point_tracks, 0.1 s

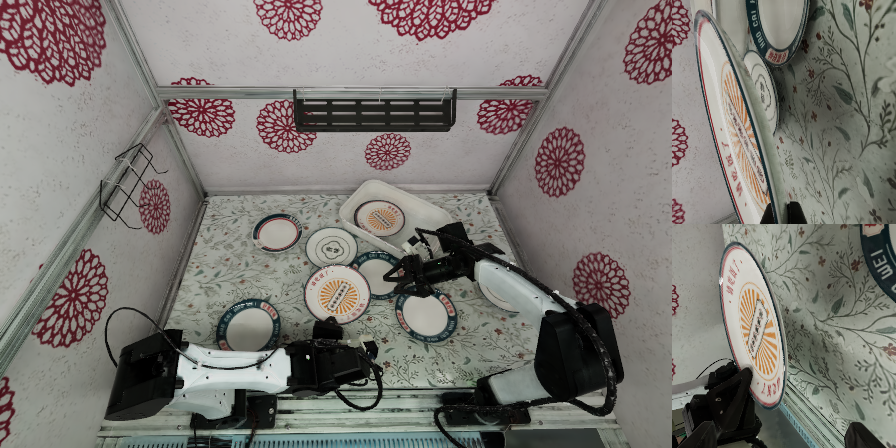R 151 152 800, -86 33 39, 51 56 65, 63. L -11 246 775, 13 -33 93, -10 93 35, 4. Camera 881, 0 -64 -77
0: (440.5, 270.2, 0.753)
1: (387.9, 275.7, 0.773)
2: (400.5, 289.7, 0.827)
10: (323.5, 357.6, 0.663)
11: (331.0, 326.3, 0.779)
12: (332.0, 318.3, 0.771)

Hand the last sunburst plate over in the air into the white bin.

0: (440.5, 270.2, 0.753)
1: (387.8, 275.6, 0.773)
2: (400.6, 289.8, 0.828)
10: (323.5, 357.3, 0.663)
11: (331.2, 325.5, 0.779)
12: (332.0, 318.9, 0.772)
